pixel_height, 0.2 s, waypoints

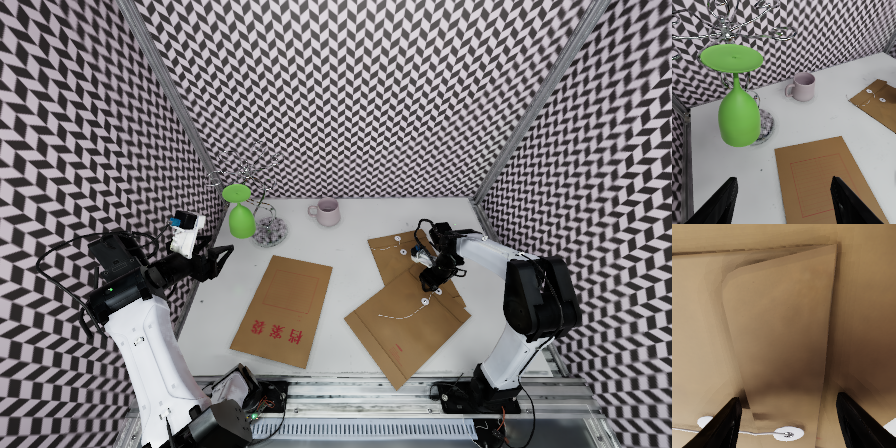R 327 778 359, -3 100 -5, 81 6 58, 68. L -291 481 325, 38 44 81, 91 -1 -42, 68. Camera 798, -1 78 63, 100 1 0

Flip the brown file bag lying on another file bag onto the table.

R431284015500500501501 L218245317501500501501
